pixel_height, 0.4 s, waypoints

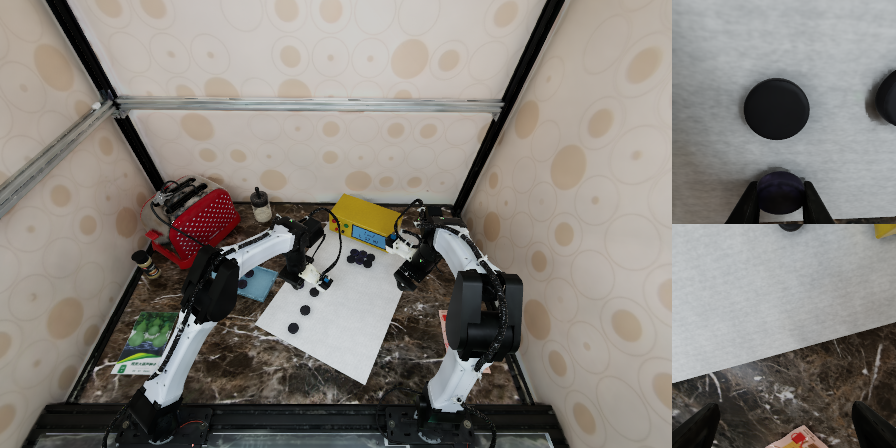R 231 738 466, -12 99 11, 69 0 72, 93. L -102 823 492, -1 100 -2, -46 -2 -89, 28. Camera 845, 1 74 67, 100 -2 0

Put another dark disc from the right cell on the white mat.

R410276107500500500501 L298283018501497499516
